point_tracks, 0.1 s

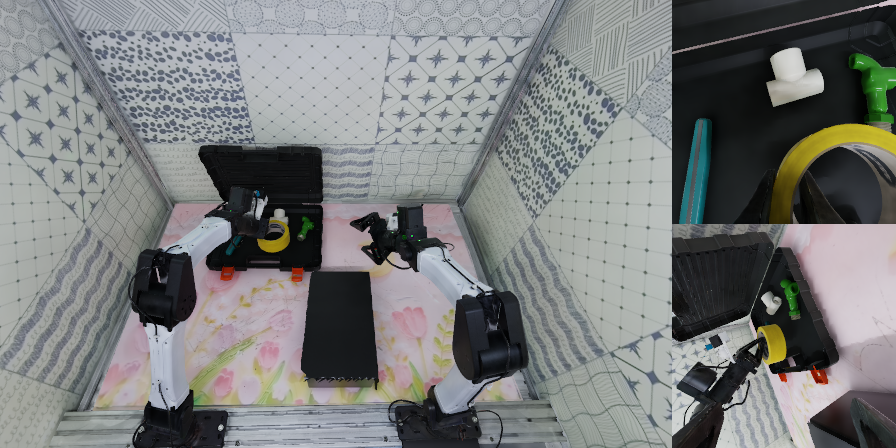R 68 37 882, -69 -7 72, 38 81 45, 87. L -247 14 1021, 16 8 98, 97 19 -17, 16. Camera 894, 2 -63 -78
0: (394.0, 241.3, 0.796)
1: (353.0, 221.7, 0.858)
2: (365.7, 250.9, 0.906)
10: (245.9, 225.3, 0.903)
11: (267.1, 229.2, 1.018)
12: (257.1, 227.1, 1.025)

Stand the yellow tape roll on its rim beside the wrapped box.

0: (391.8, 242.3, 0.777)
1: (350.1, 221.3, 0.837)
2: (362.9, 251.2, 0.887)
10: (245.3, 217.6, 0.862)
11: (268.0, 219.5, 0.976)
12: (261.9, 218.3, 0.981)
